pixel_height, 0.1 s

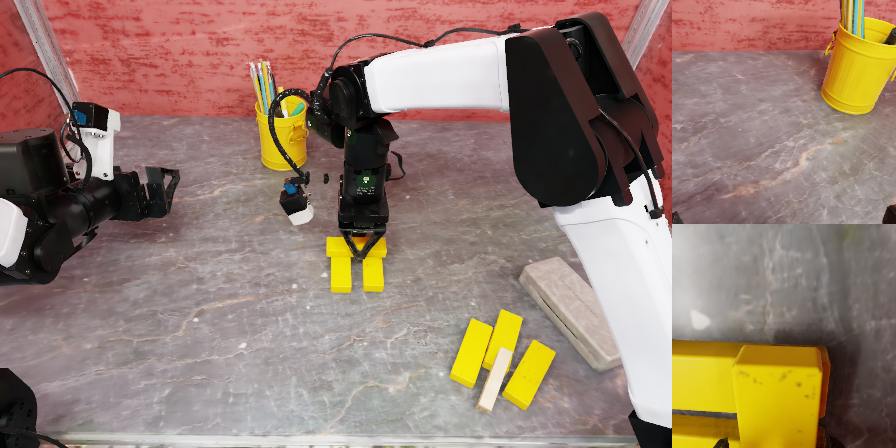R 46 461 459, 0 100 -8, -1 8 100, 41. L -269 378 504, 22 30 93, 97 -11 -20, 90. Camera 495, 2 68 73, 100 -2 0

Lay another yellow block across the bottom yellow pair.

R360237043501500499501 L144175117500500500500
